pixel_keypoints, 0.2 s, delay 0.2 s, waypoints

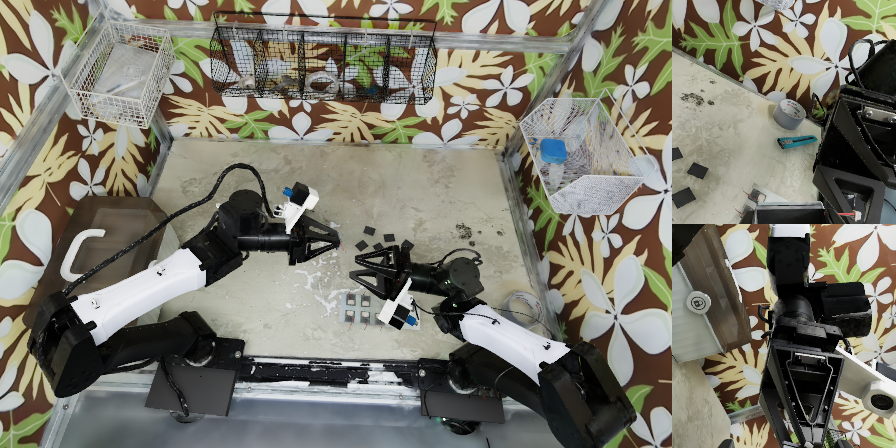R 44 86 715, -98 -17 -10, 19 -71 -68, 43. L -9 29 739, 97 3 23, 17 54 -82, 28. Camera 926, 2 -52 -85

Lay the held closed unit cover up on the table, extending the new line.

R581580501519579498526552503 L450476625485490724473490690
